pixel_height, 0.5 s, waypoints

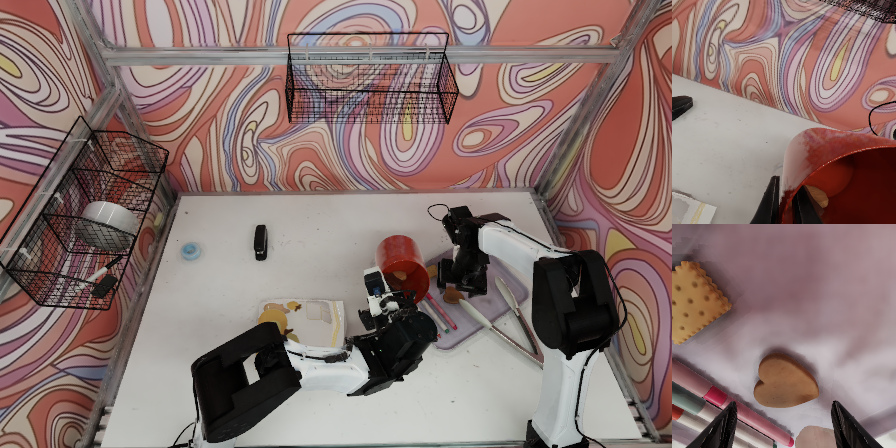R 288 851 484, 1 100 -1, 98 -1 -18, 67. L 82 697 427, -14 9 99, 95 -28 16, 11. Camera 890, -1 77 64, 100 1 0

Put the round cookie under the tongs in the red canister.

R454297017500503501501 L378280193500500500490
